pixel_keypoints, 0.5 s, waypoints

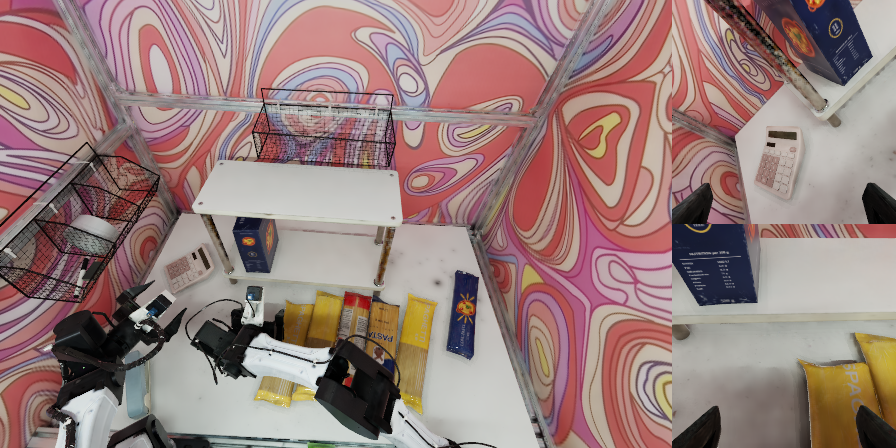R -185 231 808, 12 -29 95, 99 11 -9, 84. L -406 179 731, 26 -48 84, 65 73 22, 93. Camera 861, 2 -68 -74

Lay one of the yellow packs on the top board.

R433702455429666473471678463 L288678497349643499316587474
